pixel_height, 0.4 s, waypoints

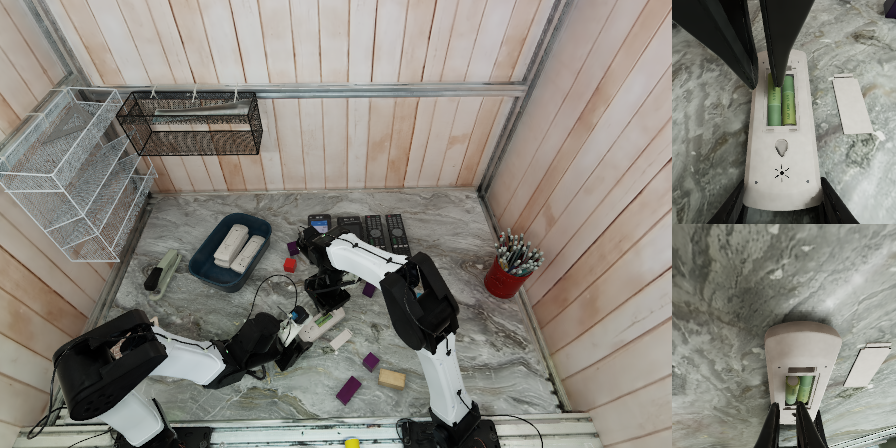R -40 844 422, -15 98 -15, 65 -2 -76, 13. L -93 878 365, 60 63 49, 63 0 -78, 49. Camera 891, -1 77 64, 100 1 0

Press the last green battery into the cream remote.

R325310049505500504501 L302338013500500500493
